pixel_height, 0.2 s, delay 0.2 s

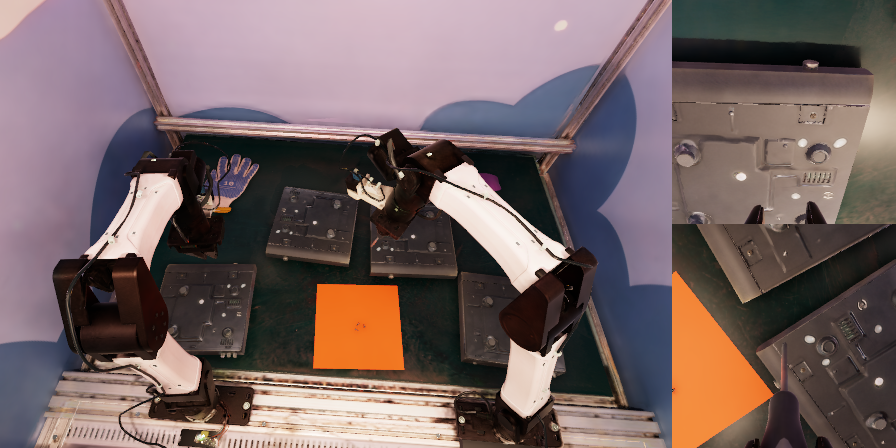R 115 648 419, -15 97 17, 59 -5 81, 26. L -263 709 385, 4 100 -5, 100 -4 7, 21. Camera 851, 1 84 55, 100 -2 0

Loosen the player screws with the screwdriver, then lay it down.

R396231199487498487474 L206251141502501504499
